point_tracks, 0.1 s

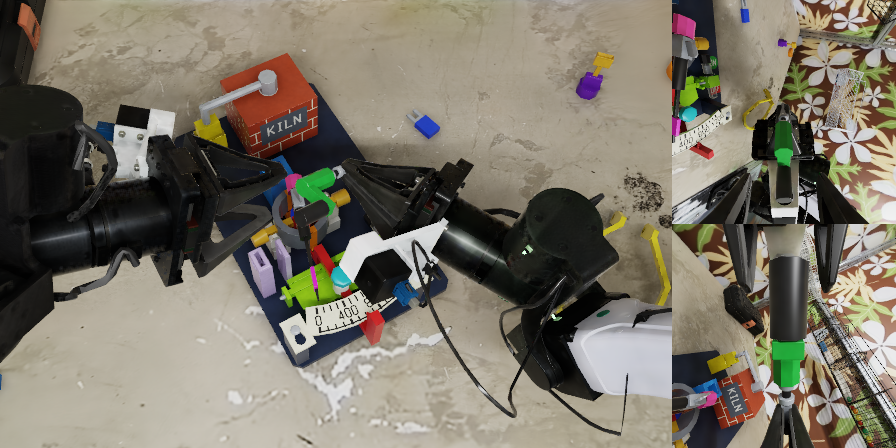R 17 -45 598, -84 -51 17, 29 -70 -65, 6. L -59 -23 541, 82 -19 54, 28 -69 -67, 47. Camera 709, 2 -46 -89
0: (472.7, 242.6, 0.577)
1: (350.4, 184.4, 0.607)
2: (359.4, 162.3, 0.590)
10: (114.3, 222.8, 0.477)
11: (271.6, 164.2, 0.519)
12: (254.7, 223.6, 0.564)

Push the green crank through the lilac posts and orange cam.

0: (472.7, 242.5, 0.577)
1: (351.5, 181.8, 0.605)
2: (358.3, 165.1, 0.592)
10: (136.4, 203.3, 0.483)
11: (290.6, 145.1, 0.522)
12: (273.1, 205.6, 0.568)
